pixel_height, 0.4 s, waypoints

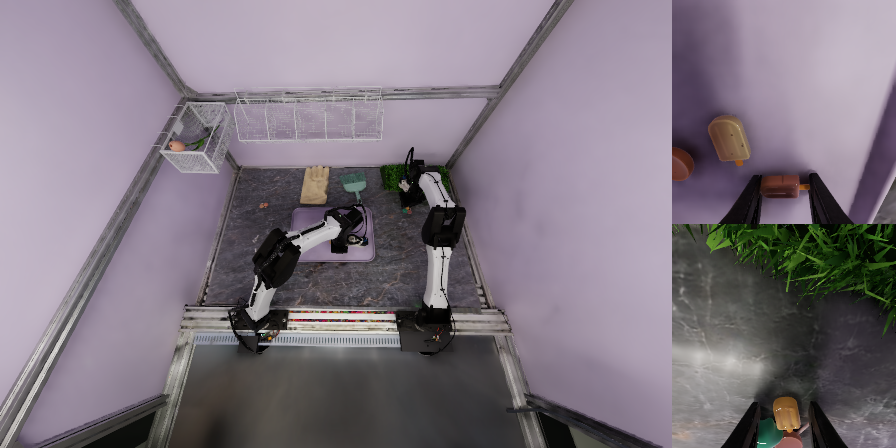R 320 837 498, 0 100 0, 97 0 23, 37. L -6 833 287, -1 100 -2, -1 -2 -100, 32. Camera 850, -2 90 44, 100 3 0

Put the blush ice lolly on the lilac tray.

R406209000496500500483 L339248015500499500495
